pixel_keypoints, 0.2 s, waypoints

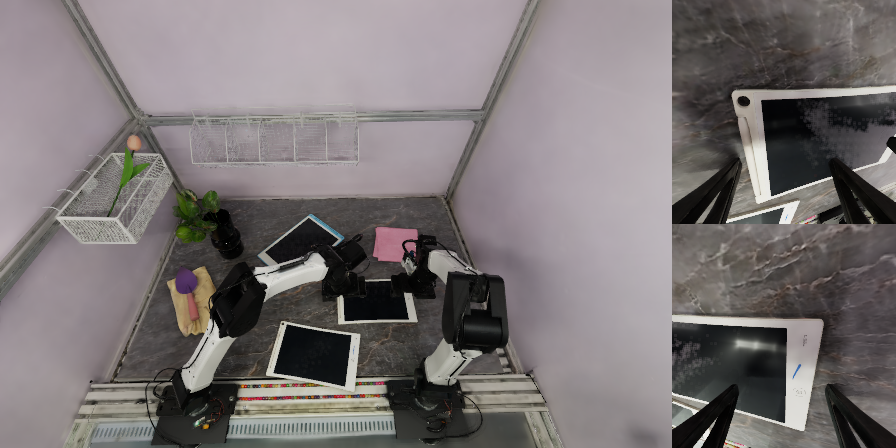R 230 234 910, -21 61 77, 98 11 18, 90. L 40 237 902, 26 60 75, 97 -18 -19, 90. Camera 874, 0 -64 -77

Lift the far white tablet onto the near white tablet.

R583584495550608491581612493 L505586502529607502497614501
